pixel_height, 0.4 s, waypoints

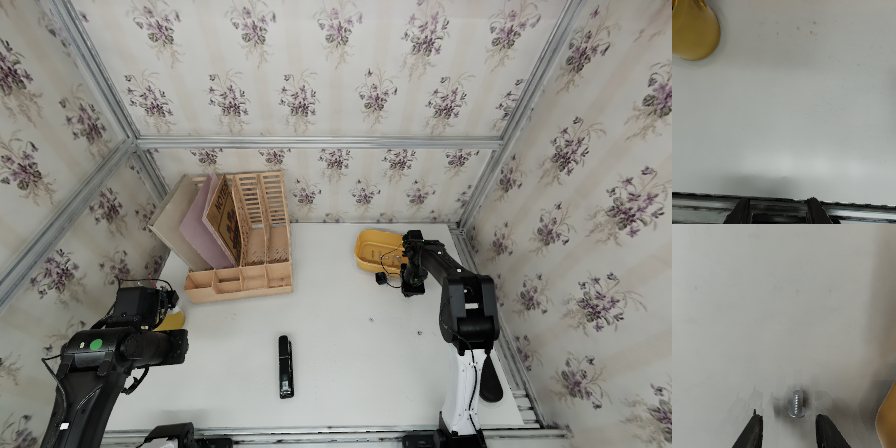R 253 857 496, 1 100 7, 5 -7 100, 28. L -345 672 238, -4 94 33, 100 1 9, 28. Camera 883, 1 73 68, 100 -2 0

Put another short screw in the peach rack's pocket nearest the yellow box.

R406291014502500500495 L177348211500500500499
